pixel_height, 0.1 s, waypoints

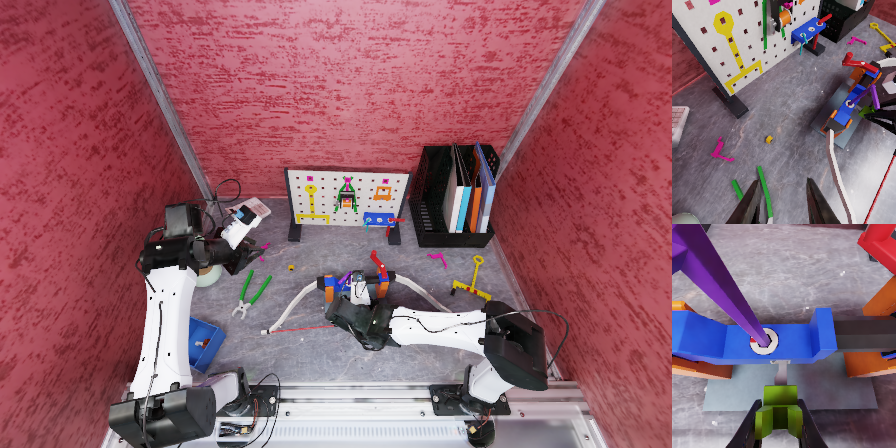R 72 787 355, -6 68 73, 100 -1 10, 23. L -193 583 400, 55 64 54, 70 0 -71, 35. Camera 879, 1 77 63, 100 -2 0

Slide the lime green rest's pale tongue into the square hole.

R356298092500501500477 L256248295501500501499
